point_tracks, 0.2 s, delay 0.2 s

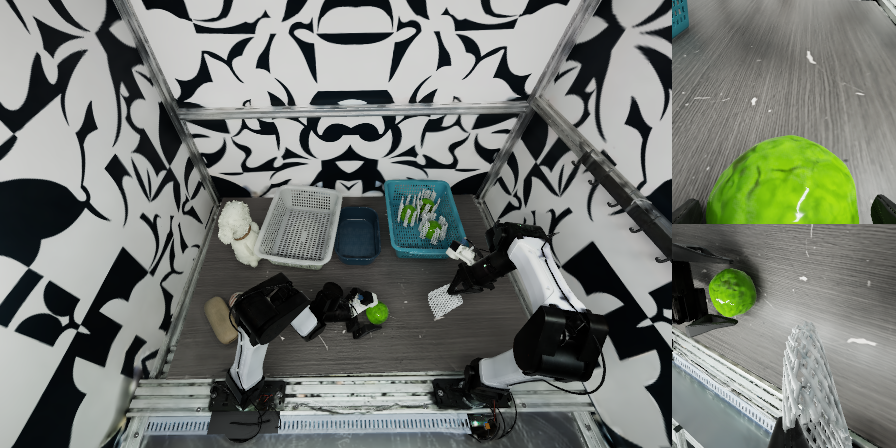R 323 185 789, -52 59 61, 84 21 51, 3. L 120 282 899, 92 12 37, 15 77 -63, 90. Camera 907, 0 -63 -78
0: (489.0, 269.3, 0.715)
1: (449.6, 290.2, 0.783)
2: (454.7, 291.0, 0.795)
10: (338.9, 312.8, 0.855)
11: (378.0, 330.3, 0.865)
12: (369.8, 296.8, 0.934)

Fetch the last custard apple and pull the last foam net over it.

0: (489.0, 269.3, 0.715)
1: (449.9, 290.3, 0.784)
2: (454.4, 290.9, 0.794)
10: (337.1, 313.5, 0.855)
11: (376.4, 331.4, 0.862)
12: (368.6, 297.3, 0.932)
